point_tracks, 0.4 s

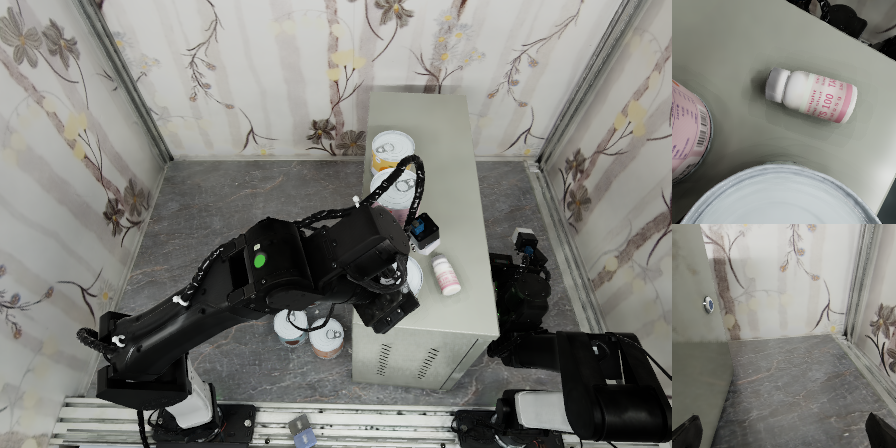R 371 39 885, 14 -77 62, 99 12 -8, 94. L 88 89 590, 59 18 79, 47 72 -51, 74. Camera 926, -2 -56 -83
0: (510.7, 289.3, 0.811)
1: (477.6, 238.6, 0.889)
2: (530.5, 245.1, 0.880)
10: (350.0, 278.8, 0.496)
11: (413.7, 311.3, 0.566)
12: (378.7, 260.2, 0.615)

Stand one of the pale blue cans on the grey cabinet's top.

0: (510.7, 289.3, 0.811)
1: (477.6, 238.5, 0.889)
2: (530.4, 245.0, 0.880)
10: (348.4, 280.6, 0.498)
11: (406.6, 308.9, 0.575)
12: (377.7, 266.4, 0.614)
